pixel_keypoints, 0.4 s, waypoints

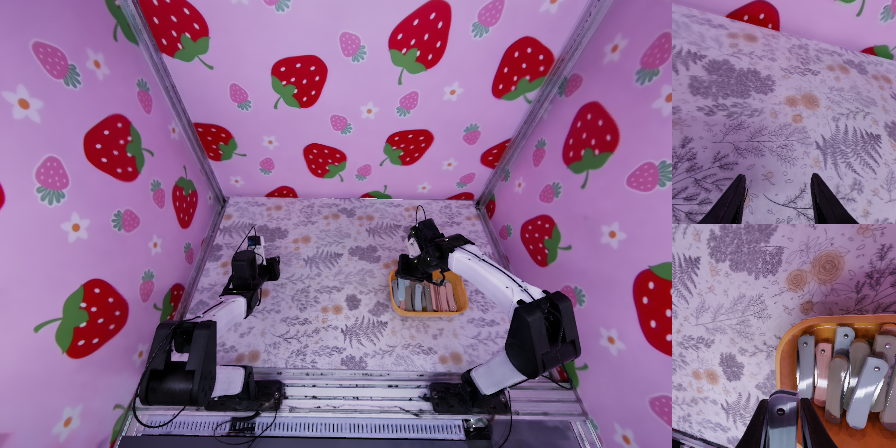R 207 159 859, -29 40 87, 95 23 21, 21. L -217 121 914, 16 -31 94, 97 -12 -20, 45. Camera 895, 0 -63 -78

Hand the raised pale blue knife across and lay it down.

R585563490548569470553573471 L419577464455553444438560472
